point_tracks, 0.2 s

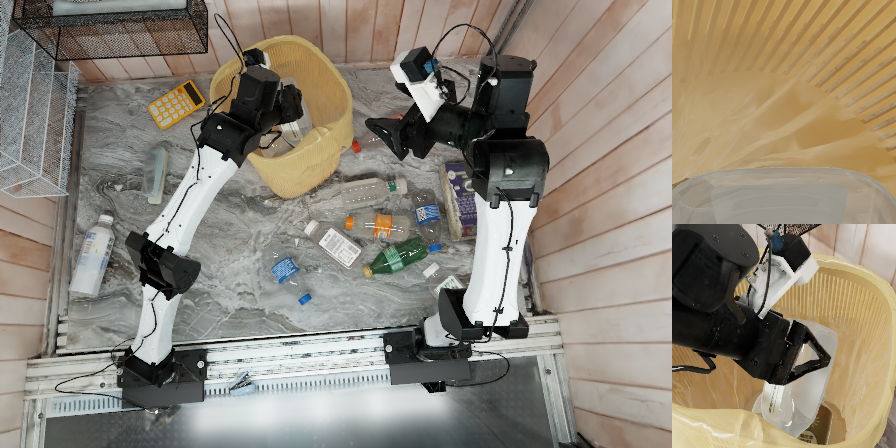R 79 -182 676, -74 -39 54, 59 -77 25, 79. L -111 -271 947, 26 -52 82, 93 -11 -36, 60. Camera 1075, 0 -26 -97
0: (457.6, 126.9, 0.611)
1: (369.4, 128.8, 0.664)
2: (405.6, 83.2, 0.689)
10: (262.2, 115.6, 0.849)
11: (301.1, 93.9, 0.932)
12: (268.1, 101.7, 0.961)

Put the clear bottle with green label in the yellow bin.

0: (457.6, 127.0, 0.611)
1: (369.2, 129.2, 0.664)
2: (405.7, 83.2, 0.689)
10: (260.0, 110.6, 0.843)
11: (294.5, 87.2, 0.926)
12: (271.4, 93.9, 0.949)
